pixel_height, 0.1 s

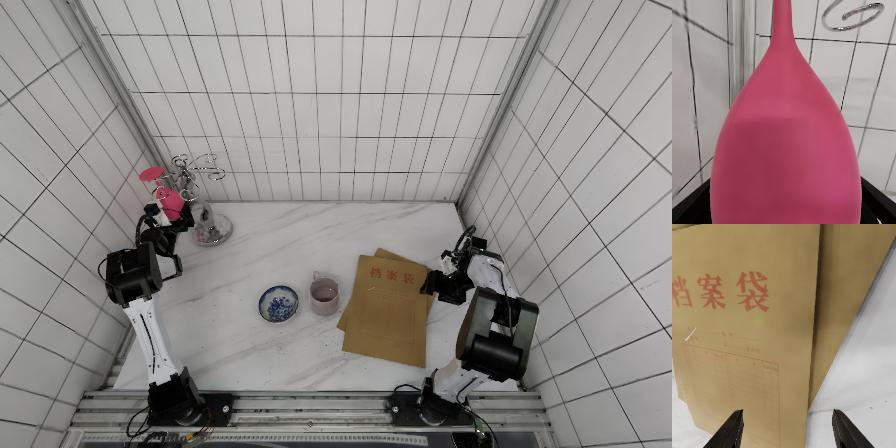R 291 818 414, -31 93 18, 92 34 -18, 60. L -565 757 714, -9 -18 98, 99 -9 8, 92. Camera 899, 0 77 64, 100 0 0

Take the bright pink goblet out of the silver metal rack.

R432294081500500500501 L173207140500500499501
